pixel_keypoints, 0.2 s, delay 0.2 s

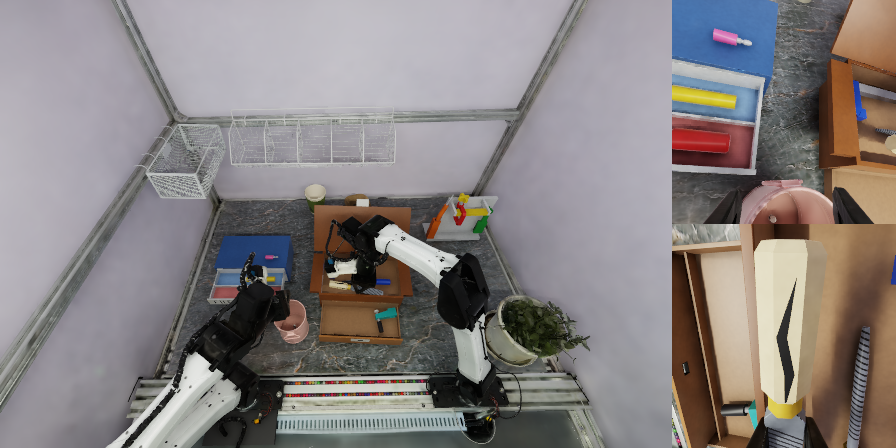R 70 195 843, -15 77 63, 8 -62 78, 20. L -163 202 765, 17 -16 97, 95 -23 -21, 54. Camera 888, -1 -63 -77

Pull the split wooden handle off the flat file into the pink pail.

R535548459517593462517585445 L439642480470592463447607484
